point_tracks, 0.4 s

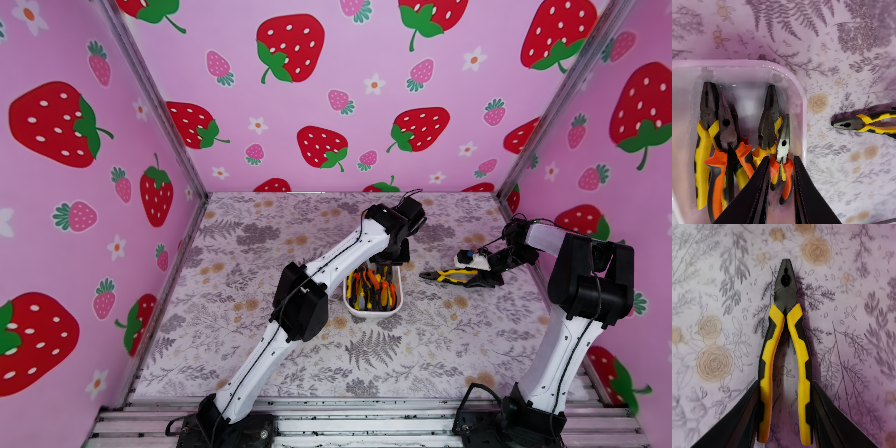R 399 162 877, -51 50 70, 6 -79 61, 51. L 150 107 819, 15 45 88, 99 -3 -16, 23. Camera 797, -1 -64 -77
0: (502.8, 261.0, 0.793)
1: (469.2, 287.8, 0.856)
2: (464.2, 266.6, 0.899)
10: (389.1, 245.1, 0.714)
11: (396.3, 261.4, 0.816)
12: (381.0, 261.5, 0.823)

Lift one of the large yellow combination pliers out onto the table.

0: (501.8, 262.7, 0.795)
1: (466.7, 284.6, 0.864)
2: (464.1, 274.1, 0.887)
10: (388.9, 247.4, 0.718)
11: (395.5, 264.4, 0.819)
12: (380.2, 264.5, 0.825)
